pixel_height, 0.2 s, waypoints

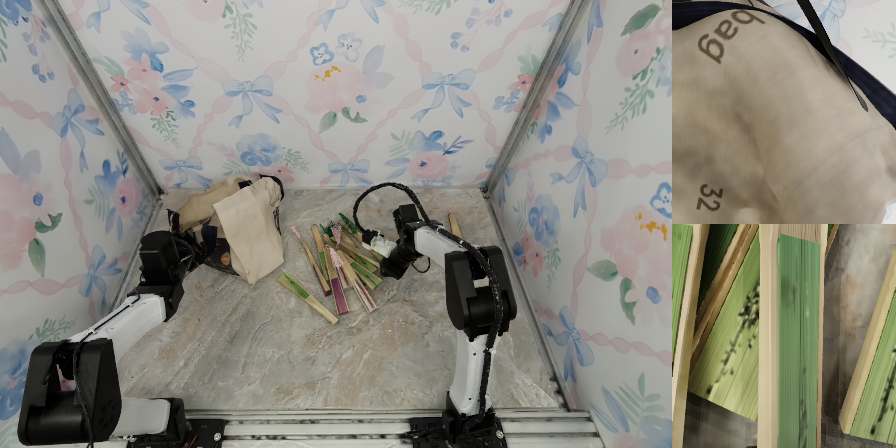R 147 868 534, -28 94 18, 57 1 82, 23. L -374 710 544, -11 33 94, -47 -85 24, 7. Camera 889, 0 78 63, 100 0 0

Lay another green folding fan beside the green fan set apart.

R395257076502510501477 L189233179499500500493
